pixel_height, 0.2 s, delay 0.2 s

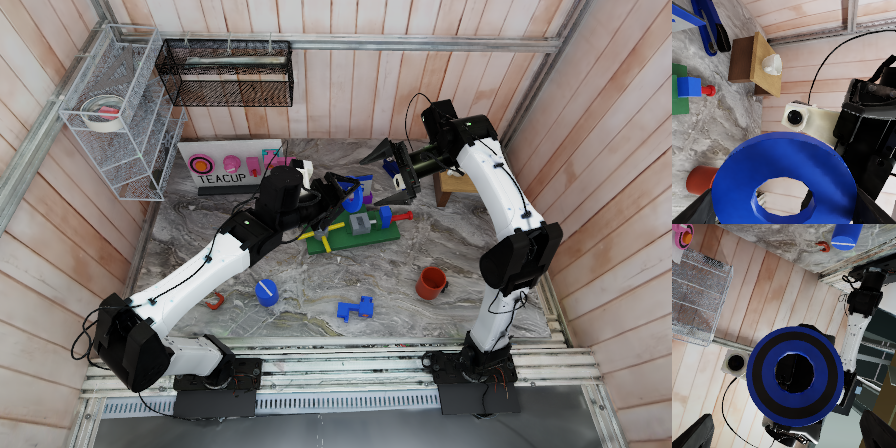R 90 616 500, -91 37 -17, 31 33 -89, 93. L 35 639 480, 77 31 55, 34 -94 5, 80. Camera 950, 2 84 54, 100 -2 0

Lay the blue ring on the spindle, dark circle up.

R372181335500500501501 L346193319503499498489
